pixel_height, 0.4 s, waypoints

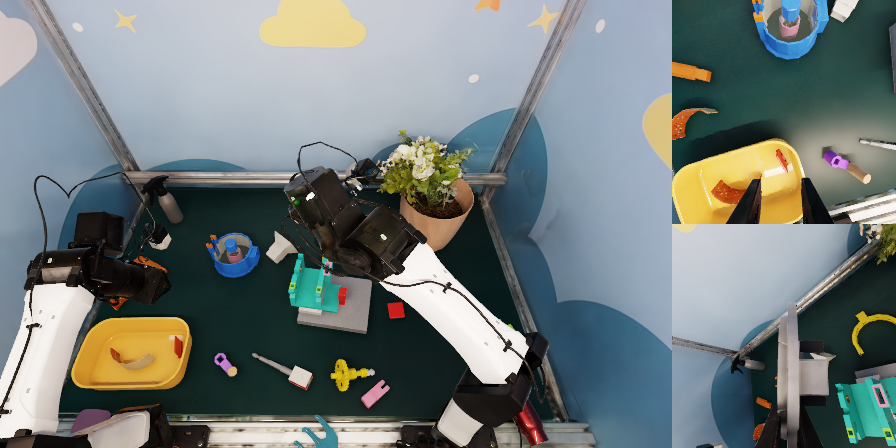R -33 485 442, -23 51 83, 71 67 -21, 12. L -370 667 376, 11 91 41, 96 0 -26, 30. Camera 898, 0 77 63, 100 0 0

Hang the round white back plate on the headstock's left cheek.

R292206409501491483488 L159285230500500500501
